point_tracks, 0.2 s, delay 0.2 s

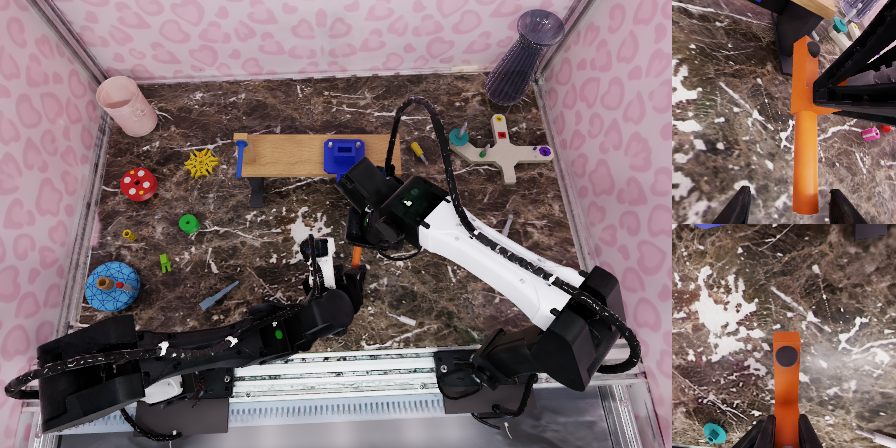R 52 23 779, -21 19 96, 97 19 17, 15. L 28 91 792, 47 -48 74, 84 -1 -55, 48. Camera 879, 0 -34 -94
0: (382.7, 224.2, 0.664)
1: (354.4, 234.3, 0.776)
2: (371.5, 237.7, 0.782)
10: (319.7, 308.9, 0.704)
11: (365.6, 271.0, 0.774)
12: (336.0, 269.1, 0.811)

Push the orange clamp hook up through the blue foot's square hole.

0: (382.7, 224.2, 0.664)
1: (358.1, 235.0, 0.777)
2: (368.0, 237.0, 0.781)
10: (322.9, 304.9, 0.702)
11: (369.1, 268.0, 0.770)
12: (341.4, 265.5, 0.806)
